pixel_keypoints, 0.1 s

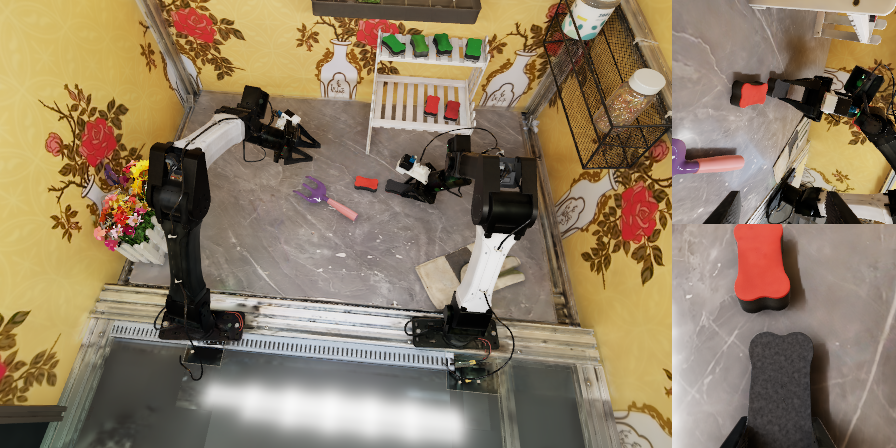R 205 -102 1044, -65 13 74, 33 -84 43, 31. L -65 -193 947, 89 23 39, 45 -51 -74, 50. Camera 897, -1 -46 -89

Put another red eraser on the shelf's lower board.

R605435500567457502572440498 L434369501482376497471405504
